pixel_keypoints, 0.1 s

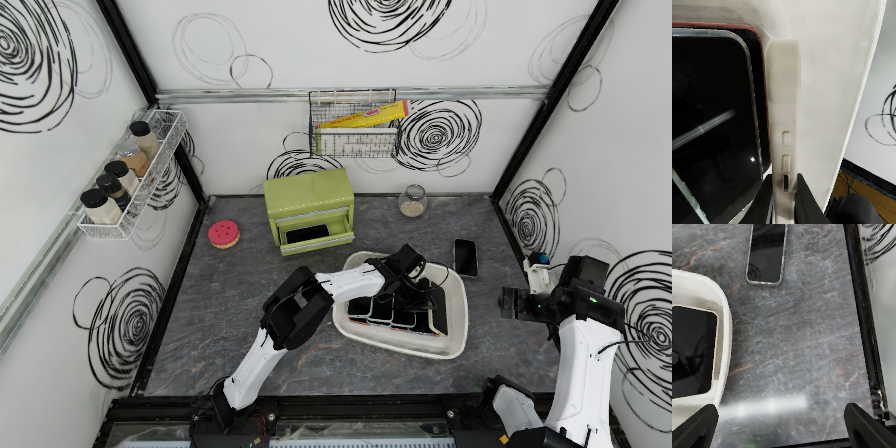R 440 190 744, 6 18 98, 99 9 -7, 93. L 264 232 871, 74 55 39, 65 -41 -64, 12. Camera 887, 0 -64 -77

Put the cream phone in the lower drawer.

R715625500657615500710623500 L560576435595607440589609433
